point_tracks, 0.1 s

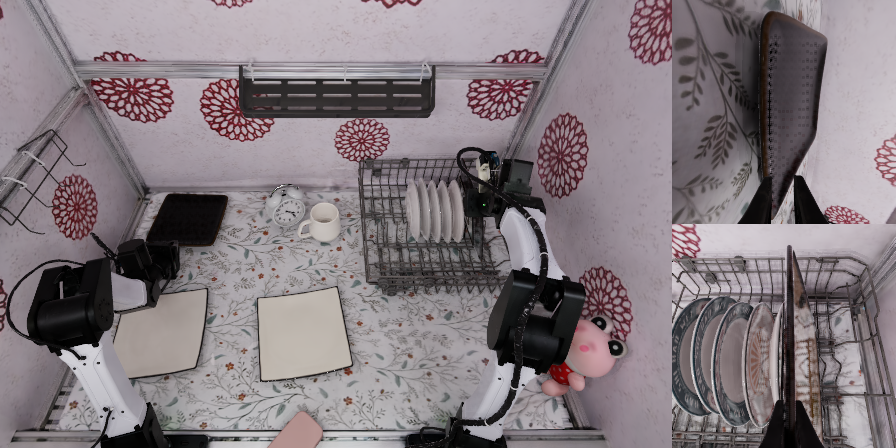R 344 -60 932, -5 -14 99, 100 -2 4, 7. L -451 63 1039, 2 -43 90, 1 -90 -43, 18. Camera 896, 0 -63 -78
0: (496.1, 204.4, 0.813)
1: (468.1, 200.1, 0.931)
2: (478.8, 199.9, 0.932)
10: (154.6, 269.6, 0.930)
11: (173.2, 240.6, 1.031)
12: (175.6, 252.4, 1.047)

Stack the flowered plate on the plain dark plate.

0: (511.7, 194.3, 0.712)
1: (478.1, 179.4, 0.822)
2: (486.9, 178.6, 0.824)
10: (148.2, 271.8, 0.896)
11: (171.8, 244.0, 1.001)
12: (173.7, 258.0, 1.016)
